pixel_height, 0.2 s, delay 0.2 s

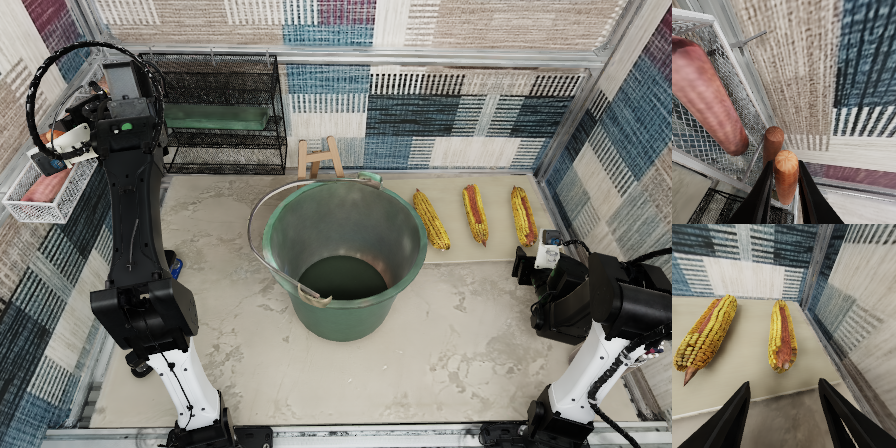R 500 826 564, 18 29 94, 98 -14 -14, 72. L -455 447 544, -95 23 22, -17 -96 24, 24. Camera 885, 1 79 62, 100 -1 0

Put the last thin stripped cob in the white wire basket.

R536252059500500500499 L067137424485497499476
